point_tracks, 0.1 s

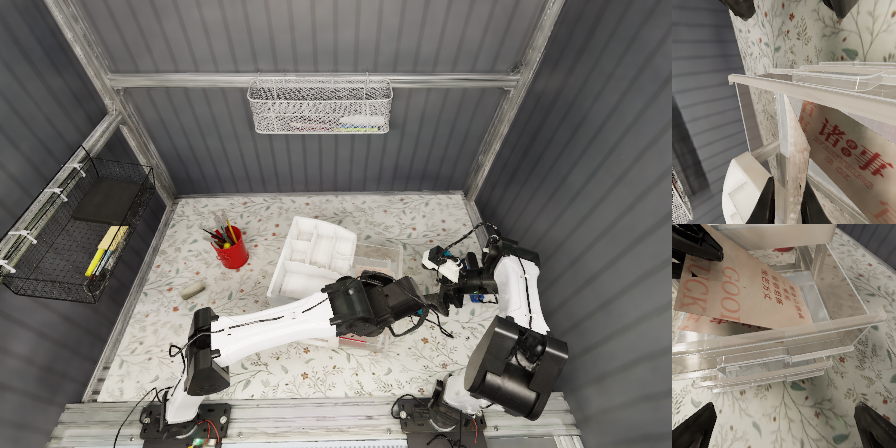R 218 146 777, -77 15 63, 35 -72 60, 96. L 90 138 730, 17 -17 97, -19 96 20, 19. Camera 886, -1 -63 -77
0: (474.6, 281.6, 0.702)
1: (419.5, 303.5, 0.742)
2: (428.2, 264.4, 0.811)
10: (371.9, 304.9, 0.613)
11: (373.0, 291.0, 0.734)
12: (376.6, 275.5, 0.726)

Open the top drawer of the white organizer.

0: (474.6, 281.5, 0.702)
1: (419.5, 303.6, 0.742)
2: (428.2, 264.2, 0.812)
10: (371.5, 304.9, 0.622)
11: (371.4, 298.9, 0.742)
12: (373.9, 279.8, 0.739)
